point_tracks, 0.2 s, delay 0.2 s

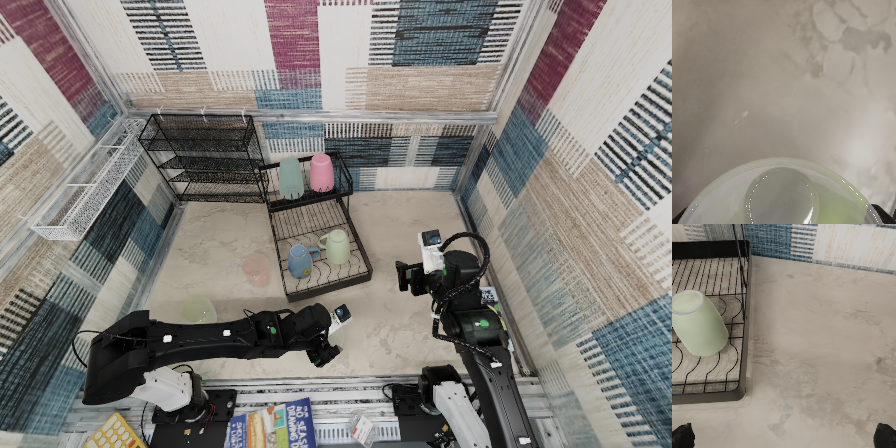R 202 94 729, -19 -34 92, 97 -19 13, 93. L -15 304 788, 52 30 80, 48 68 -56, 82. Camera 882, -1 -63 -78
0: (442.3, 288.0, 0.618)
1: (395.6, 266.5, 0.722)
2: (438.1, 257.3, 0.736)
10: (303.6, 337.3, 0.691)
11: (339.7, 354.0, 0.760)
12: (322.1, 320.3, 0.816)

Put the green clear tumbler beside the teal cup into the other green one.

0: (442.3, 288.0, 0.619)
1: (395.6, 266.5, 0.722)
2: (438.1, 257.3, 0.736)
10: (302.4, 337.2, 0.695)
11: (334.5, 347.2, 0.774)
12: (324.4, 327.1, 0.808)
